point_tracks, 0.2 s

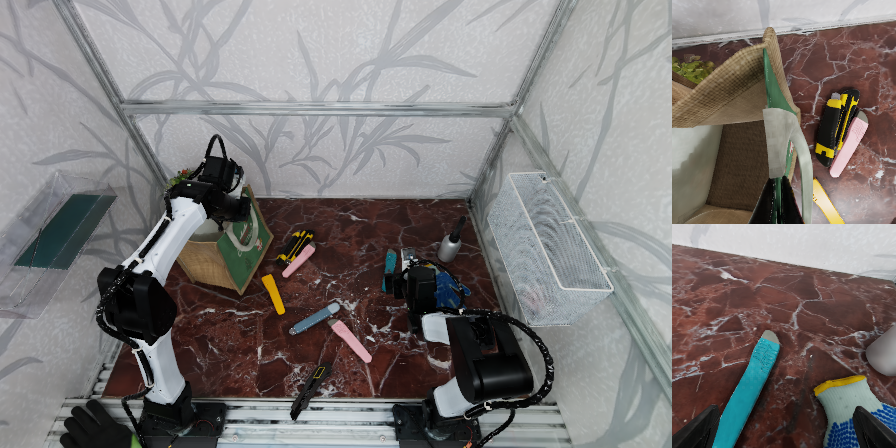R 210 142 975, 1 -38 93, 99 -12 -6, 95. L -271 -31 928, 7 13 99, 99 9 -9, 3. Camera 929, 0 -63 -78
0: (414.8, 294.5, 0.864)
1: (387.0, 273.5, 0.978)
2: (425.7, 269.2, 0.971)
10: (223.3, 205.3, 0.810)
11: (244.7, 213.6, 0.927)
12: (236.9, 212.9, 0.929)

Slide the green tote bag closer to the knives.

10: (217.8, 206.2, 0.801)
11: (238.3, 212.7, 0.920)
12: (231.4, 212.3, 0.920)
